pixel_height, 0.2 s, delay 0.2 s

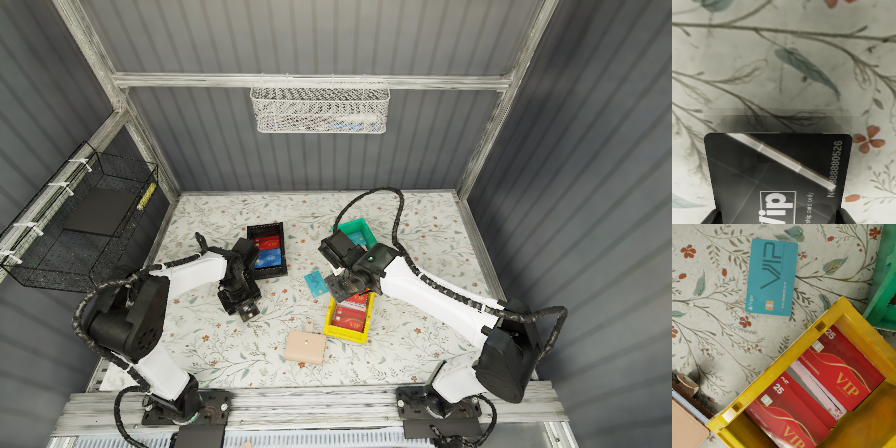R 15 701 376, -21 91 35, 86 -1 52, 0. L -266 846 383, 0 100 -1, 82 1 58, 53. Camera 871, 0 77 64, 100 0 0

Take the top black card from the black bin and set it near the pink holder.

R341285170500500500500 L247307015500500500498
